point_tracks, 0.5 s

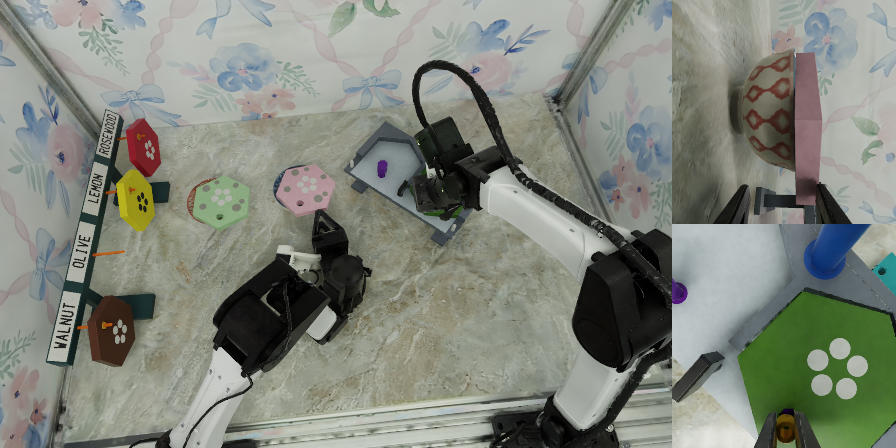R 190 -56 853, 0 4 100, 99 -15 1, 12. L -32 -6 908, -29 -81 51, 1 -54 -84, 42. Camera 853, -2 -47 -88
0: (448.8, 187.8, 0.734)
1: (424.7, 196.6, 0.853)
2: (440.9, 194.2, 0.854)
10: (337.2, 270.7, 0.847)
11: (320.1, 212.9, 0.882)
12: (320.8, 229.1, 0.934)

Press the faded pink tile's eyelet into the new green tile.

0: (450.2, 198.5, 0.742)
1: (427.1, 199.9, 0.862)
2: (437.0, 198.5, 0.862)
10: (341.3, 272.4, 0.799)
11: (321.4, 211.0, 0.830)
12: (322.9, 227.0, 0.883)
